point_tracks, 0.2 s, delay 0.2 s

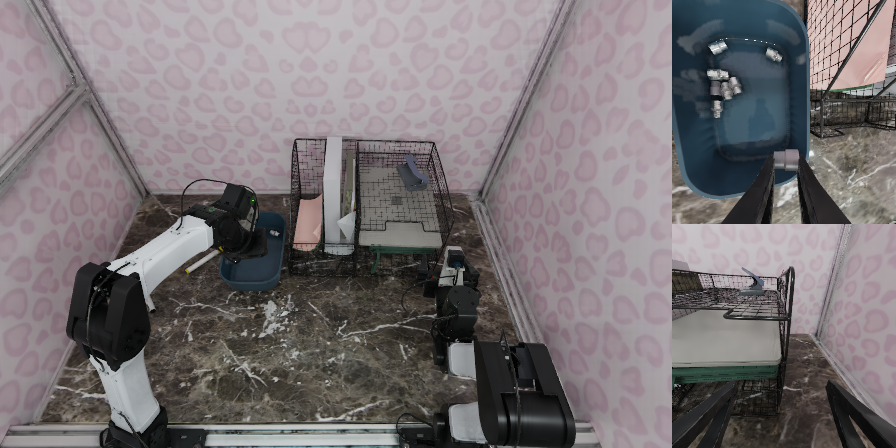R 266 90 877, 12 -71 70, 99 6 -10, 88. L -199 73 931, 23 33 92, 97 -15 -19, 23. Camera 879, 1 -65 -76
0: (449.4, 302.8, 0.793)
1: (422.0, 259.1, 0.882)
2: (467.0, 262.3, 0.871)
10: (237.5, 238.6, 0.821)
11: (267.5, 250.8, 0.927)
12: (252.1, 253.0, 0.935)

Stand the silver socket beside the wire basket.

0: (448.9, 312.2, 0.757)
1: (400.9, 282.6, 0.837)
2: (433.9, 271.2, 0.863)
10: (236.2, 247.4, 0.774)
11: (279.3, 252.8, 0.862)
12: (274.5, 249.0, 0.874)
